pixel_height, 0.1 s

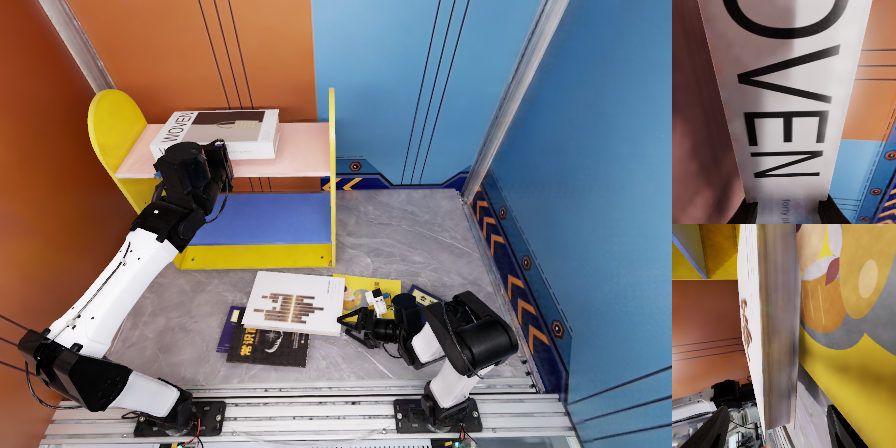R 25 832 336, -91 33 23, 32 94 -7, 70. L -257 427 577, -2 11 99, 0 -99 11, 31. Camera 873, 0 77 64, 100 0 0

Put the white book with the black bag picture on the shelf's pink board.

R347327036498501498501 L220149449501500500481
